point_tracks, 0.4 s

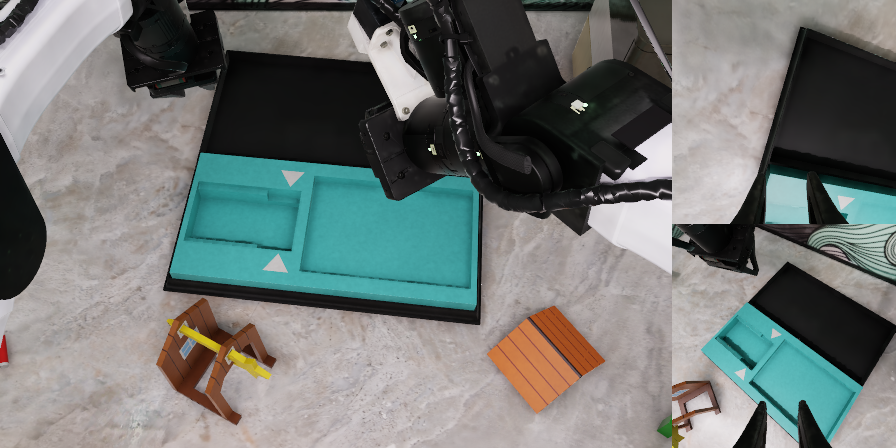R 40 -77 610, -39 -12 91, 84 -44 30, 21. L -160 -158 806, 8 23 97, 97 -22 -2, 27. Camera 731, -1 -50 -87
0: (459.5, 134.5, 0.500)
1: (362.8, 143.9, 0.604)
2: (402.4, 124.3, 0.616)
10: (161.1, 32.8, 0.689)
11: (214.7, 79.6, 0.805)
12: (174.4, 89.1, 0.807)

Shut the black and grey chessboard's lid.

0: (492.2, 57.2, 0.582)
1: (424.6, 85.3, 0.697)
2: (464.5, 78.1, 0.704)
10: (182.0, 26.4, 0.747)
11: (228.0, 57.8, 0.865)
12: (190.5, 58.8, 0.868)
